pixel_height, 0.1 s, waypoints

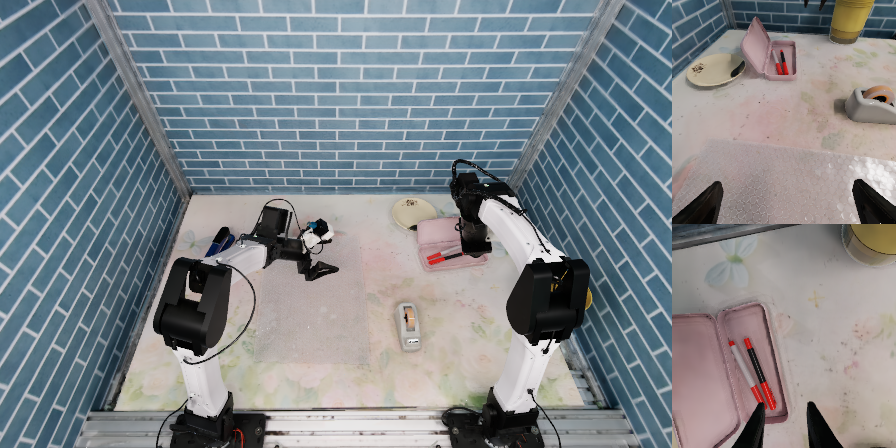R 371 738 529, 34 93 13, -6 16 -99, 29. L -11 759 524, 88 44 16, 19 -1 -98, 93. Camera 887, 0 77 64, 100 0 0

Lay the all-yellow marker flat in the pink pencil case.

R495254170500514516501 L331255128499498500501
